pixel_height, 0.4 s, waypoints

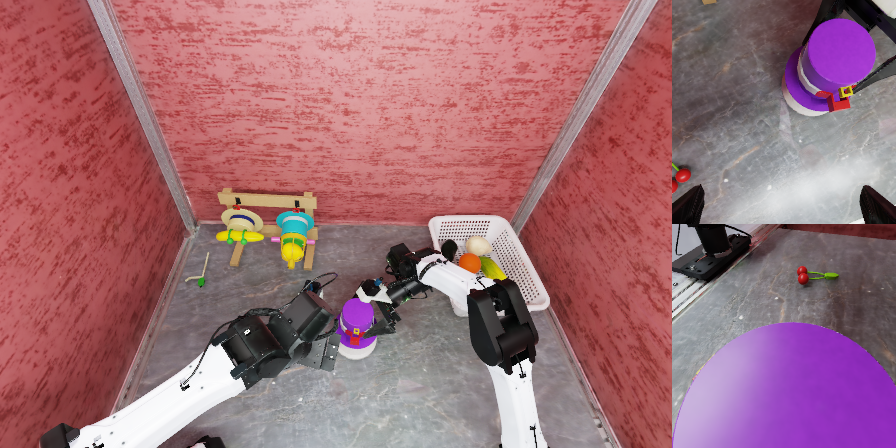R 72 780 420, -82 45 -37, -40 3 92, 86. L -43 667 313, 22 84 50, 95 -6 -31, 91. Camera 888, 1 72 69, 100 -2 0

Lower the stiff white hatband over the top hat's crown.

R359319102502500502490 L311338221500500500501
